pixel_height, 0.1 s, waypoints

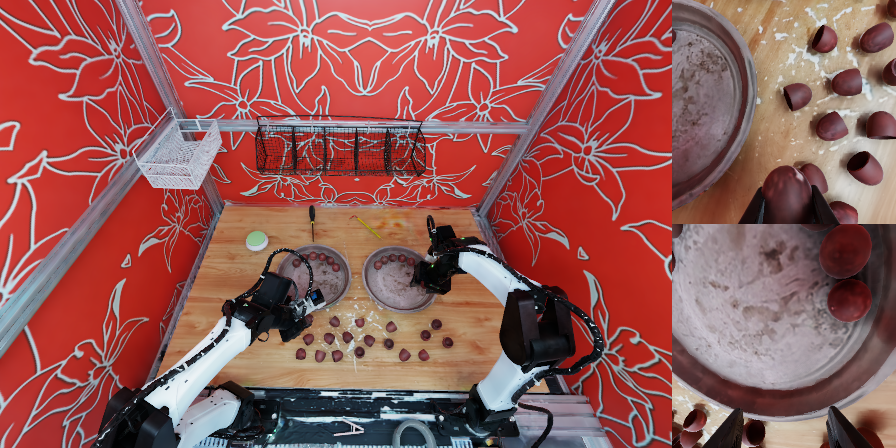R 274 782 426, -26 96 7, 93 27 -26, 51. L -83 761 309, 48 83 27, 43 4 -90, 29. Camera 861, 0 75 66, 100 -1 0

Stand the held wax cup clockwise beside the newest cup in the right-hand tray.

R408293106504501514501 L324315118497507494495
